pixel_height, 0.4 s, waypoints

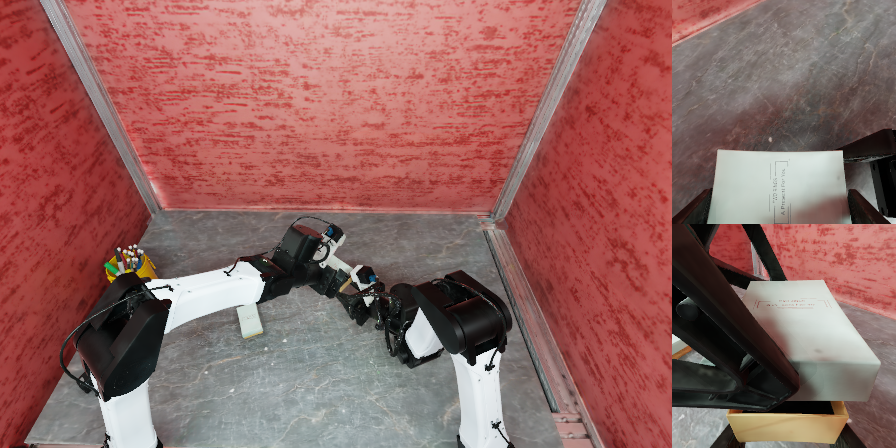R 21 735 504, -75 15 65, 65 -1 76, 45. L -11 675 518, 49 66 57, 75 1 -66, 79. Camera 815, 0 71 71, 100 0 0

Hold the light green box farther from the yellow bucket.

R345288080500500500496 L313314136497516502497
